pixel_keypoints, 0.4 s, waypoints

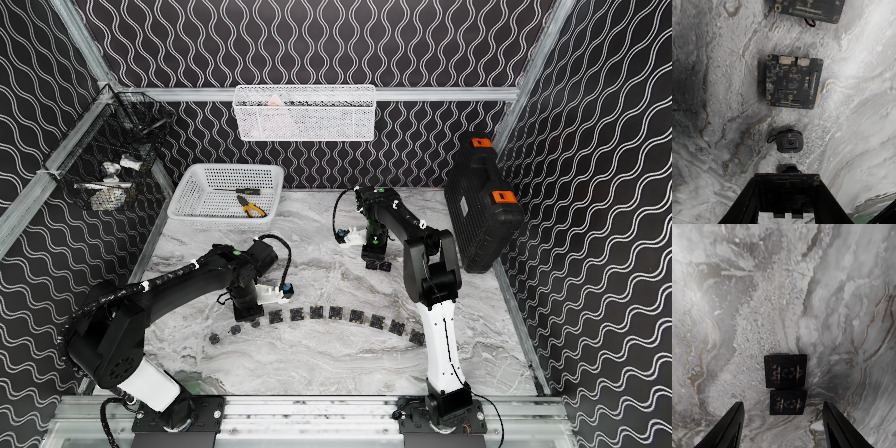R 115 100 982, 2 65 76, 20 -75 63, 56. L -223 236 850, -5 64 77, 30 74 -60, 37. Camera 879, 0 -63 -78

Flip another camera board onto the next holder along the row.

R539512515534563516537529518 L413602519423643526420618518
